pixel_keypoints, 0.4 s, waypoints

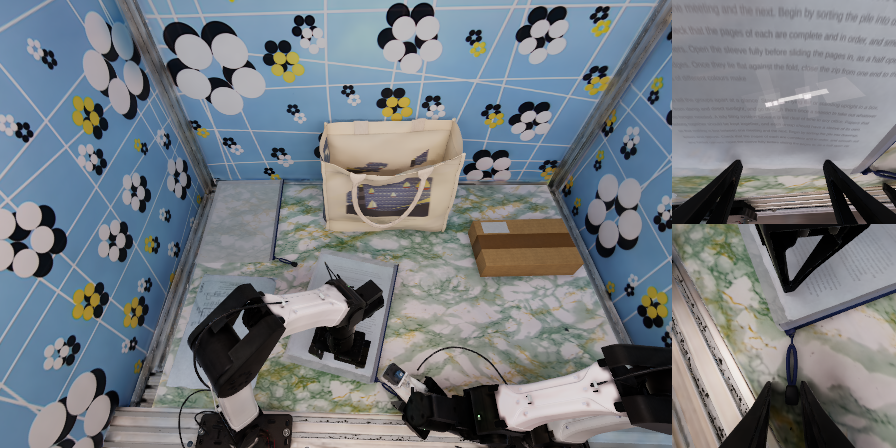R 143 388 804, -48 20 85, 60 -63 49, 29. L 9 320 858, -1 73 69, 96 19 -19, 83. Camera 893, -4 -61 -79

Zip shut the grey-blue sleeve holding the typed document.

R604778508563766515569752500 L505666515527712514483694516
